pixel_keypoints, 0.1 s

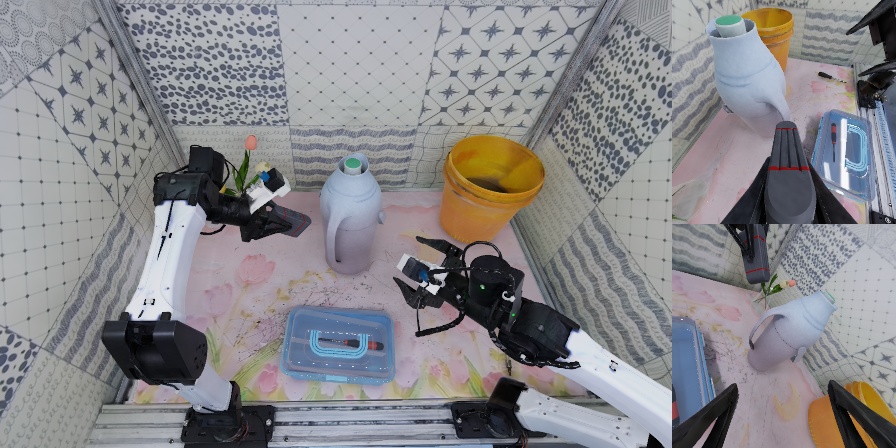R 152 75 679, -60 -39 70, 48 -87 -8, 86. L -113 -6 720, 77 17 61, 30 75 -59, 26. Camera 885, 0 -63 -77

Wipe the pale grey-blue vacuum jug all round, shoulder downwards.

R610568474548542477588484484 L395480500449505506447488495
